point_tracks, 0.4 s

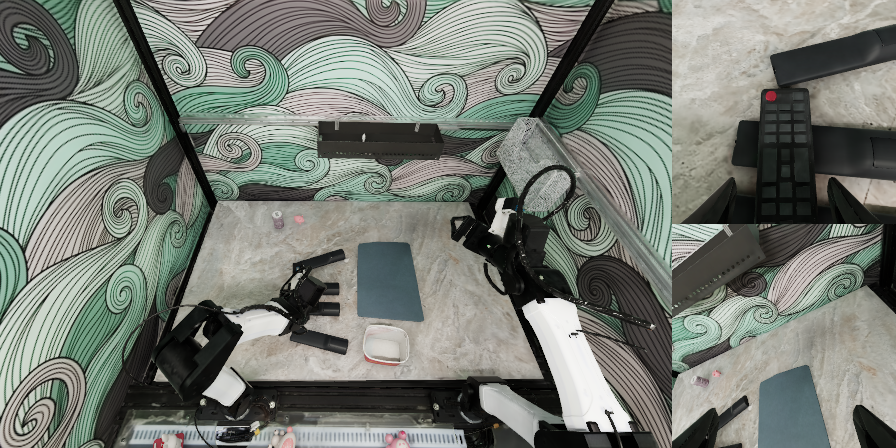R 342 12 736, -10 -40 91, 88 39 27, 96. L -113 225 927, -8 -6 99, 100 -4 8, 63. Camera 901, 2 -64 -77
0: (498.4, 251.3, 0.627)
1: (452.1, 219.7, 0.721)
2: (486.4, 237.1, 0.752)
10: (299.3, 306.5, 0.807)
11: (313.9, 293.0, 0.930)
12: (288.0, 294.6, 0.923)

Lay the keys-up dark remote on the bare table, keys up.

10: (300.2, 308.4, 0.819)
11: (314.5, 293.7, 0.941)
12: (289.3, 295.7, 0.936)
